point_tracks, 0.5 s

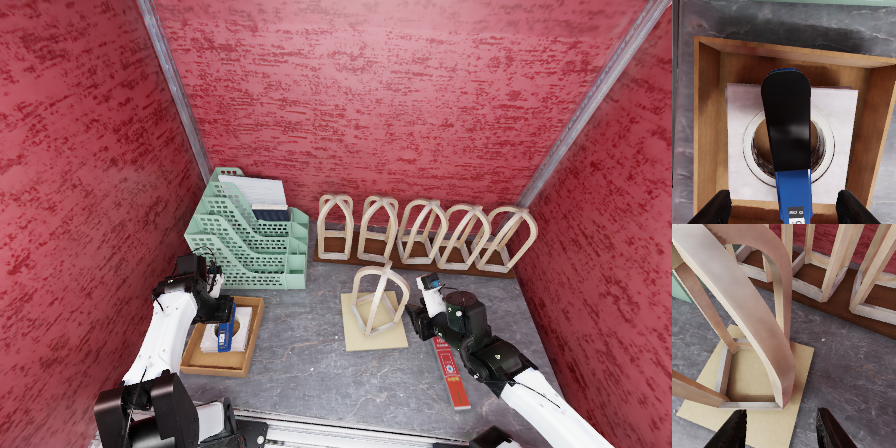R 210 213 733, -33 -16 93, 92 -26 29, 40. L -330 254 783, -4 48 87, 100 -2 6, 61. Camera 872, 3 -69 -72
0: (449.0, 329.0, 0.621)
1: (406.7, 309.7, 0.724)
2: (426.0, 301.7, 0.741)
10: (201.4, 305.2, 0.678)
11: (232.5, 314.6, 0.785)
12: (202.7, 315.6, 0.781)

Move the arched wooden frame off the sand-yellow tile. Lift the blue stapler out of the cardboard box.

0: (438.4, 322.1, 0.653)
1: (398.7, 304.8, 0.755)
2: (418.5, 296.9, 0.773)
10: (203.6, 306.3, 0.686)
11: (232.7, 315.2, 0.794)
12: (205.5, 316.9, 0.788)
